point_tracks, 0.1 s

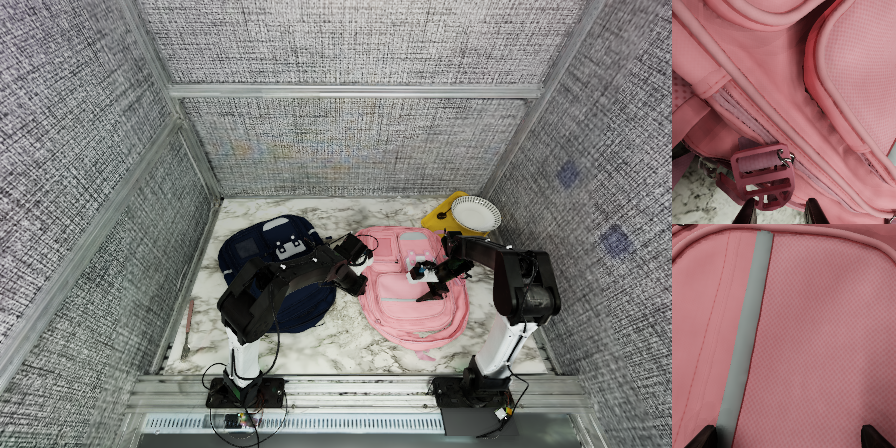R 262 211 917, -64 56 53, -21 -79 58, 76. L 74 211 901, 42 52 75, 74 29 -61, 26. Camera 886, 0 -64 -77
0: (446.5, 271.0, 0.854)
1: (421.1, 302.0, 0.889)
2: (410.2, 275.1, 0.945)
10: (344.1, 275.4, 0.811)
11: (364.5, 292.5, 0.887)
12: (353.3, 286.4, 0.915)

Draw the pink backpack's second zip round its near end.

0: (445.9, 274.4, 0.868)
1: (424.1, 306.2, 0.905)
2: (412.5, 280.2, 0.964)
10: (344.8, 276.7, 0.823)
11: (365.1, 293.4, 0.898)
12: (354.4, 287.5, 0.926)
